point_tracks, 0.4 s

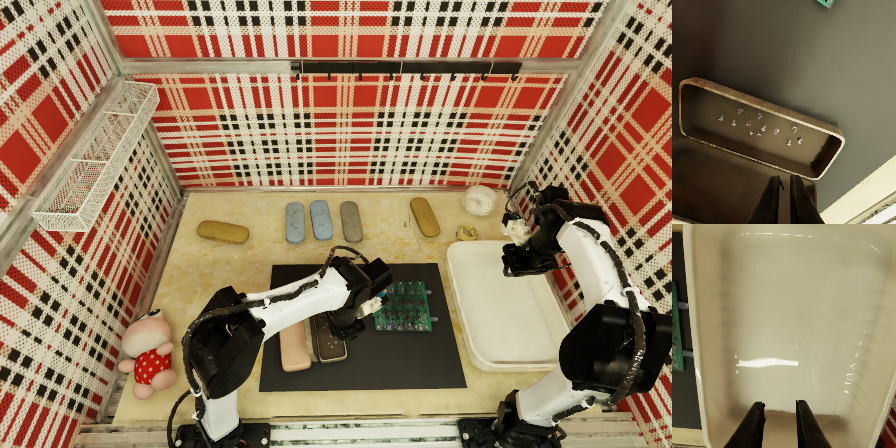R 420 113 848, -4 51 86, 99 -8 9, 19. L 5 245 840, -9 57 82, 47 75 -47, 9. Camera 895, 1 -64 -77
0: (539.0, 248.9, 0.745)
1: (504.5, 272.1, 0.846)
2: (520.3, 270.6, 0.850)
10: (344.0, 308.6, 0.742)
11: (341.2, 333.4, 0.833)
12: (335.4, 322.4, 0.847)

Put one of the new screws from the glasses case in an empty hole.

0: (539.1, 248.8, 0.745)
1: (504.5, 272.0, 0.846)
2: (520.4, 270.5, 0.850)
10: (345.5, 306.4, 0.770)
11: (336.2, 335.9, 0.850)
12: (334.1, 324.5, 0.868)
